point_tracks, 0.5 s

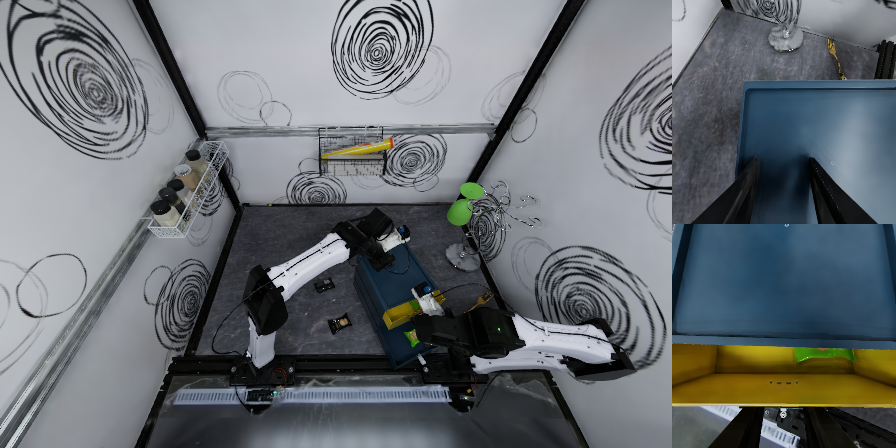R 244 276 683, -21 14 97, 93 -29 24, 38. L 165 110 770, 56 35 75, 37 71 -60, 52. Camera 893, 0 -65 -76
0: (447.4, 331.2, 0.567)
1: (411.4, 322.6, 0.676)
2: (427.9, 314.9, 0.690)
10: (369.9, 247.6, 0.679)
11: (392.0, 266.6, 0.748)
12: (381.1, 249.0, 0.791)

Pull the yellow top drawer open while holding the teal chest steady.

0: (455.0, 339.6, 0.554)
1: (418.4, 329.7, 0.663)
2: (431.9, 323.0, 0.676)
10: (369.0, 249.3, 0.685)
11: (389.9, 268.6, 0.755)
12: (378.8, 251.0, 0.799)
